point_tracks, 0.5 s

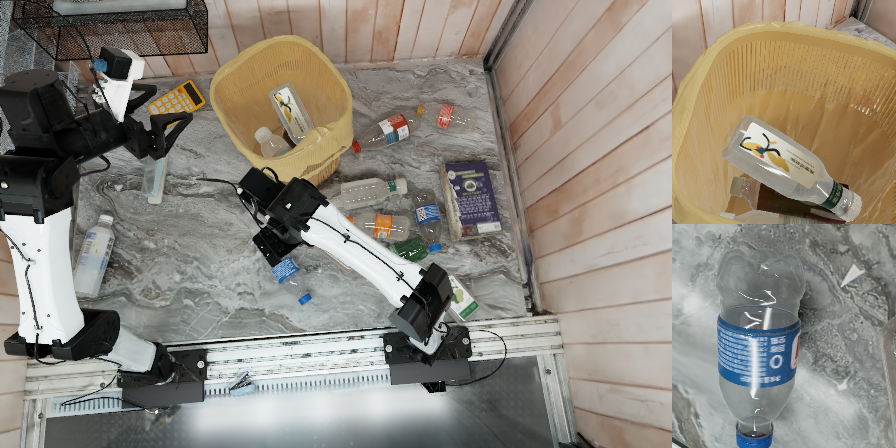R -95 33 895, -15 27 95, 76 -58 29, 88. L -266 -188 696, 62 -51 60, 76 59 -28, 80. Camera 1075, 0 -26 -97
0: (292.4, 224.3, 0.781)
1: (267.5, 256.2, 0.880)
2: (309.7, 224.8, 0.911)
10: (95.3, 134.1, 0.624)
11: (188.2, 121.5, 0.682)
12: (147.1, 88.7, 0.710)

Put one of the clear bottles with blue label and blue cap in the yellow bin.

0: (276.5, 229.6, 0.826)
1: (261.2, 263.8, 0.926)
2: (304.5, 235.9, 0.949)
10: (59.1, 156.5, 0.594)
11: (161.4, 146.9, 0.646)
12: (123.9, 105.1, 0.673)
